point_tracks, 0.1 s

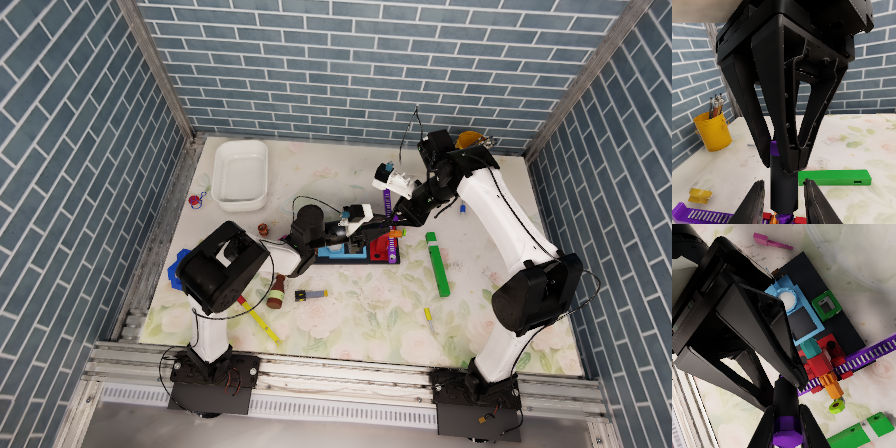R 137 -13 821, -51 41 76, 47 -61 64, 17. L 111 1 841, 98 -17 10, 19 91 -37, 30. Camera 911, 2 -51 -86
0: (431.2, 194.3, 0.730)
1: (391.7, 223.4, 0.809)
2: (397.5, 214.0, 0.832)
10: (333.1, 233.2, 0.830)
11: (384.7, 234.1, 0.832)
12: (379.7, 215.3, 0.851)

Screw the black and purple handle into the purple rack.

0: (431.1, 194.1, 0.729)
1: (393.0, 221.7, 0.812)
2: (396.4, 215.9, 0.827)
10: (333.1, 233.2, 0.830)
11: (384.7, 234.3, 0.832)
12: (379.7, 215.2, 0.850)
